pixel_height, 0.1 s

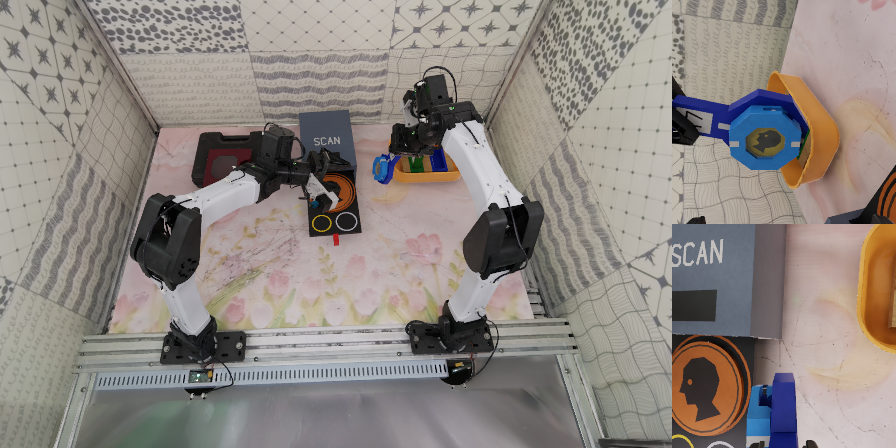R 152 696 610, -34 84 43, 94 31 14, 15. L 11 735 552, 91 37 20, -32 92 -24, 76. Camera 941, 0 87 49, 100 0 0

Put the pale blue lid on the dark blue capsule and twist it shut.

R409140244505502491485 L334177200482492507501
